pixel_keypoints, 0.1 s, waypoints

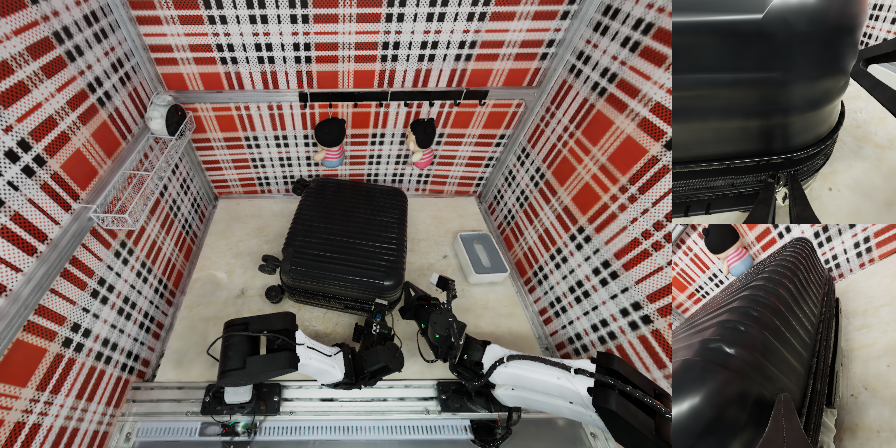R 199 172 786, -26 -61 75, 85 23 48, 0. L 118 248 794, 28 -52 80, 96 22 -19, 8. Camera 878, -1 -64 -77

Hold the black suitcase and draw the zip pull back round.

R581650474555591465559592469 L526695492539639493532636491
